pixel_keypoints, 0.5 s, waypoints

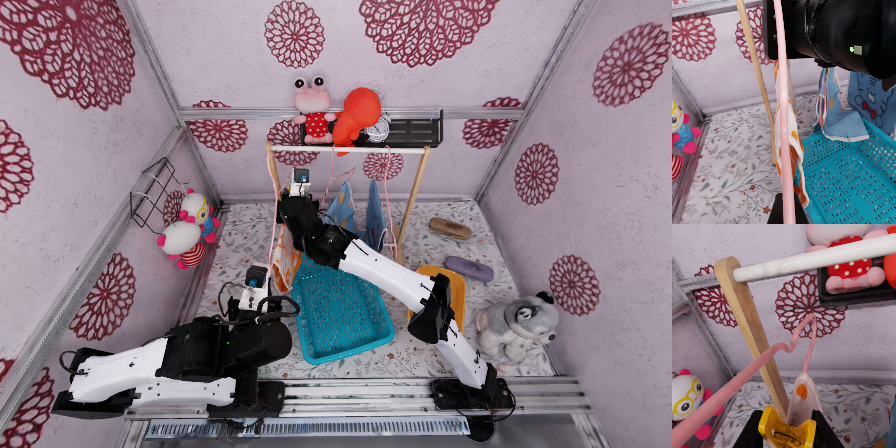R -117 -83 743, -27 -65 71, 94 -3 33, 30. L -152 131 613, 9 -56 82, 98 19 3, 3. Camera 896, 0 -64 -76

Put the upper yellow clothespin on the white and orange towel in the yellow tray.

R467494484449451486466451483 L413659500435589499427587500
